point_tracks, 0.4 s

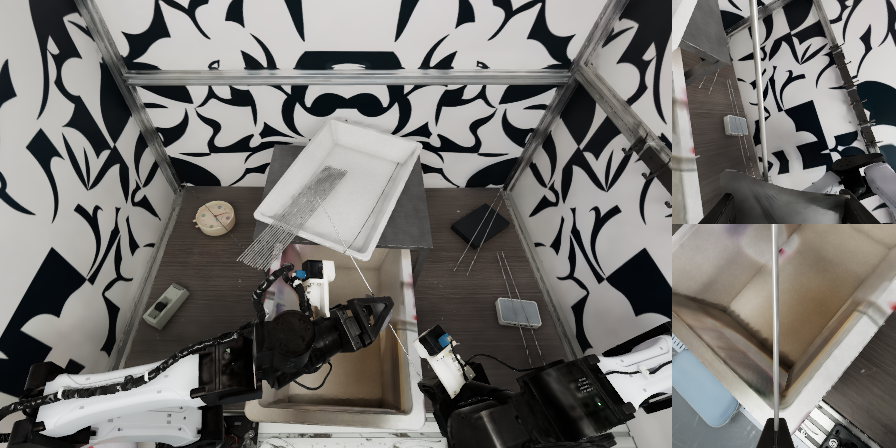R 149 269 581, -47 16 87, 77 -39 50, 1. L 65 137 579, 81 -33 49, 39 -32 -86, 61. Camera 903, 1 -61 -79
0: (488.0, 408.7, 0.477)
1: (422.0, 391.2, 0.576)
2: (430.4, 383.1, 0.586)
10: (314.2, 343.4, 0.520)
11: (388.4, 304.3, 0.544)
12: (364.1, 310.2, 0.614)

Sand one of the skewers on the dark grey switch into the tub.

0: (487.9, 408.8, 0.476)
1: (421.0, 392.3, 0.573)
2: (428.7, 384.6, 0.583)
10: (298.5, 307.2, 0.533)
11: (370.9, 271.1, 0.560)
12: (349.4, 279.4, 0.626)
